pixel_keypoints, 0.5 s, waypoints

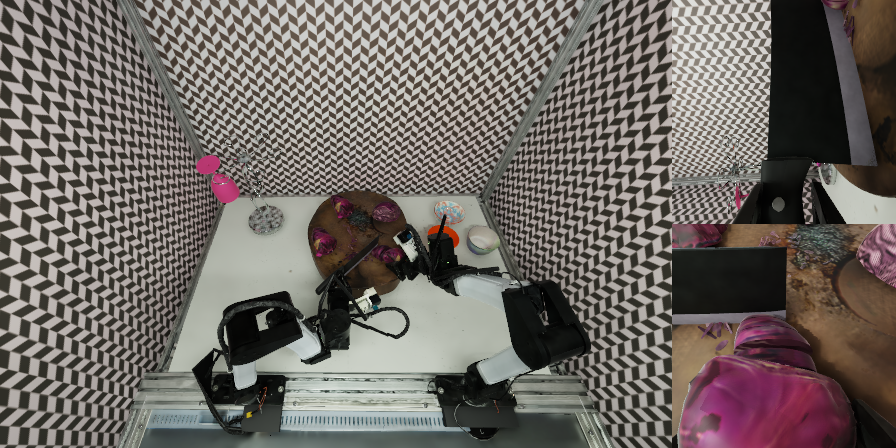R 202 112 908, -56 -8 83, 71 -55 43, 83. L 11 157 815, 2 -76 65, -3 65 76, 31. Camera 882, -2 -62 -78

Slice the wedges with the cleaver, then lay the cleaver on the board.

R591561500552563503569538498 L505638496507582483507576512
